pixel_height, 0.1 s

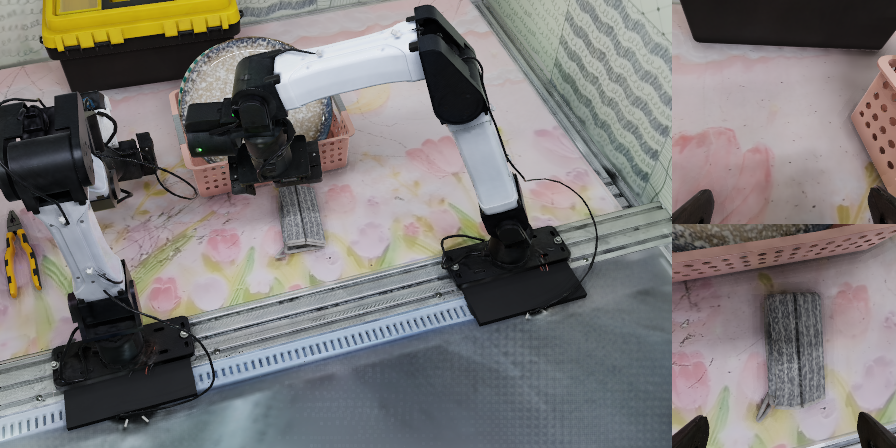R -86 862 799, 7 94 32, 99 -11 10, 88. L -369 922 934, -1 49 87, 99 -14 9, 89. Camera 986, 0 77 64, 100 0 0

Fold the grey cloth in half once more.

done
